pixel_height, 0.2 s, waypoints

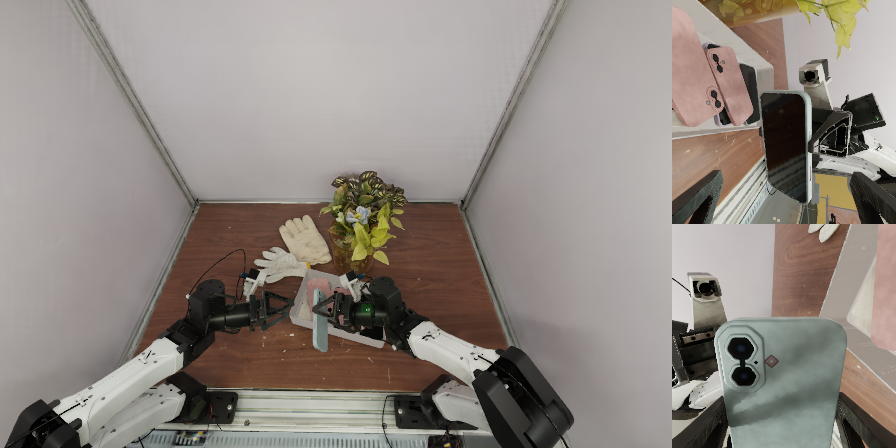R -48 724 308, -94 32 14, 33 94 7, 74. L -145 695 309, 93 27 24, 30 -95 -12, 94. Camera 880, -2 76 65, 100 2 0

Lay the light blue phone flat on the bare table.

R321307187503509519458 L289314198494510486500
